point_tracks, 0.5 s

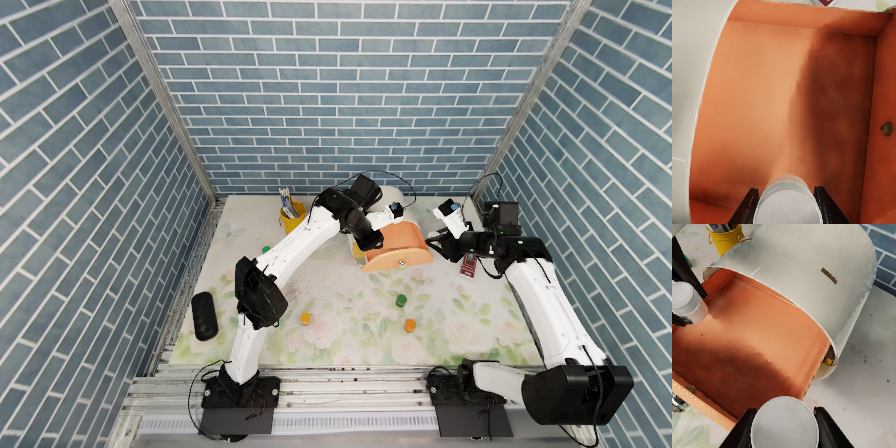R 273 41 763, -52 -5 85, 75 -50 43, 33. L 117 49 800, 51 39 77, 33 73 -59, 32. Camera 881, 1 -64 -77
0: (475.8, 243.3, 0.661)
1: (428.7, 243.8, 0.752)
2: (440.0, 233.8, 0.774)
10: (357.6, 224.6, 0.708)
11: (379.9, 247.8, 0.785)
12: (372.5, 233.9, 0.816)

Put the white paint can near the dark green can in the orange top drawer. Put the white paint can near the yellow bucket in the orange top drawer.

0: (476.5, 232.4, 0.690)
1: (428.1, 233.2, 0.763)
2: (433.1, 223.9, 0.782)
10: (358.7, 226.8, 0.719)
11: (380.4, 247.2, 0.799)
12: (374.3, 236.2, 0.823)
